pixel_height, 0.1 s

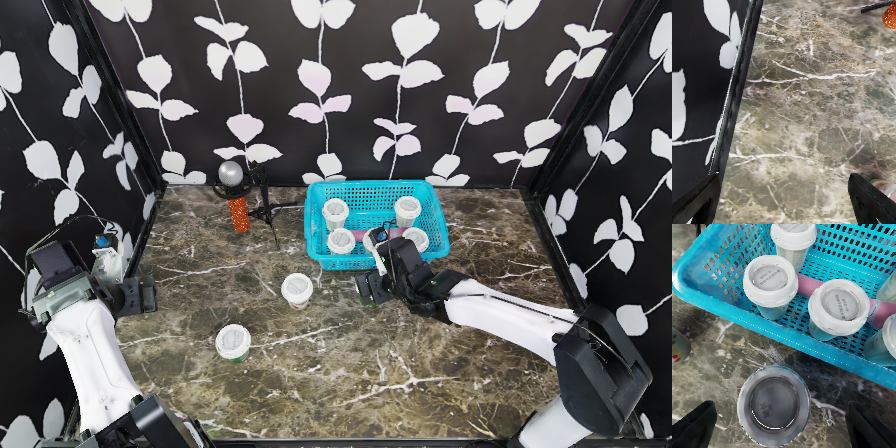R 108 759 479, -29 71 64, 91 0 42, 93. L -389 688 381, -10 82 56, 98 0 18, 93. Camera 879, 2 77 64, 100 -2 0

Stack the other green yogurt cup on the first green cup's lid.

R377277117499500499501 L129296190500500500501
